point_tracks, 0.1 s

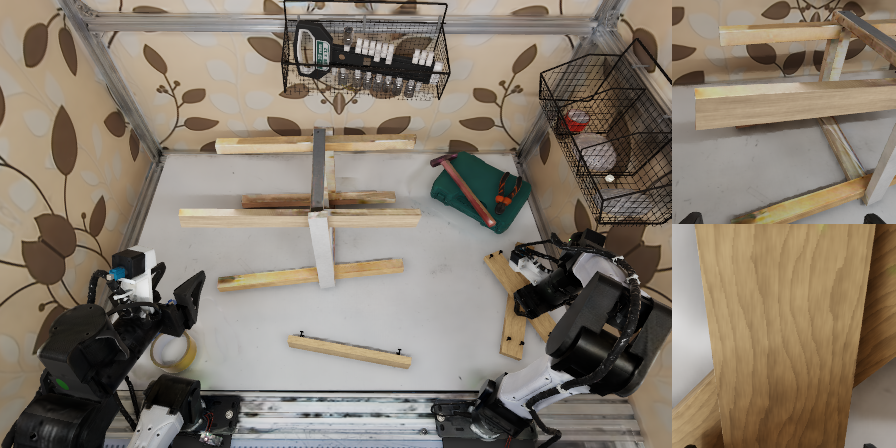R 457 189 882, -3 50 87, 92 -33 22, 69. L -256 83 616, 26 -61 75, 97 17 -20, 67. Camera 873, 0 -55 -83
0: (558.9, 286.4, 0.778)
1: (515.9, 311.9, 0.872)
2: (546.5, 297.6, 0.891)
10: (130.1, 336.0, 0.526)
11: (203.1, 280.1, 0.607)
12: (156.0, 269.6, 0.624)

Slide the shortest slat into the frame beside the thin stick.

0: (559.0, 286.3, 0.778)
1: (516.4, 311.6, 0.872)
2: (546.0, 297.8, 0.891)
10: (130.0, 335.9, 0.526)
11: (203.4, 280.2, 0.607)
12: (155.9, 269.6, 0.625)
